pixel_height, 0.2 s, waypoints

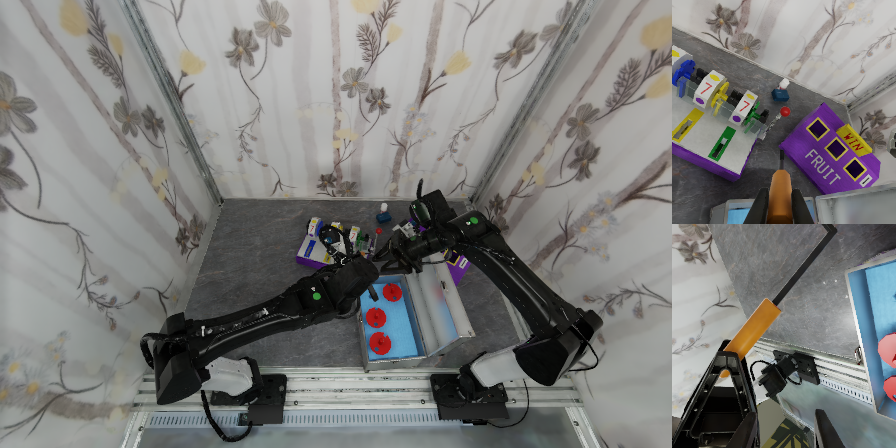R 121 604 366, -72 70 2, 66 69 -29, 36. L 55 612 394, 25 40 88, 86 -51 -1, 15. Camera 901, 1 77 63, 100 -1 0

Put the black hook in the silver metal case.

R380262299475516501501 L350271273502483493485
